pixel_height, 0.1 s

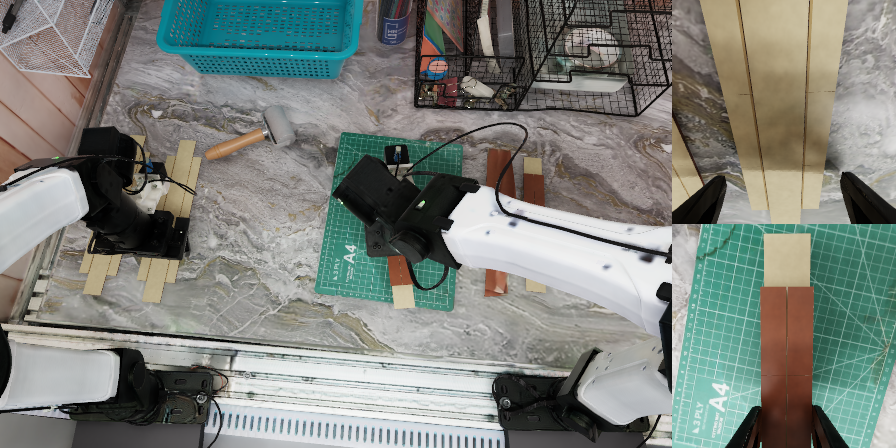R 67 656 241, -2 93 36, 100 -1 7, 33. L -317 699 231, 0 100 0, 100 0 -9, 85. Camera 721, -3 93 36, 100 4 0

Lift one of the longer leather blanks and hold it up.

R440225076500500500467 L161250011501498501501
